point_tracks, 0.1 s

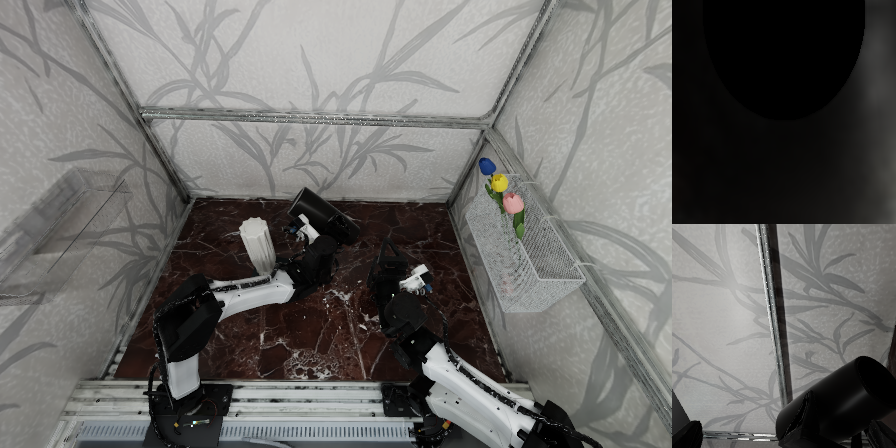R 119 72 693, -3 -83 55, -12 55 82, 93. L -18 0 811, 13 -68 72, 57 -54 -62, 86. Camera 865, 3 -63 -78
0: (389.0, 297.7, 0.626)
1: (388.6, 240.8, 0.646)
2: (376.9, 261.5, 0.739)
10: (323.7, 254.6, 0.724)
11: (340.3, 214.2, 0.778)
12: (320.6, 233.2, 0.843)

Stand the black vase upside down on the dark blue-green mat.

0: (387.8, 299.5, 0.637)
1: (384.2, 244.1, 0.669)
2: (377.2, 267.0, 0.756)
10: (322.0, 257.5, 0.715)
11: (334.8, 218.5, 0.777)
12: (316.3, 231.0, 0.819)
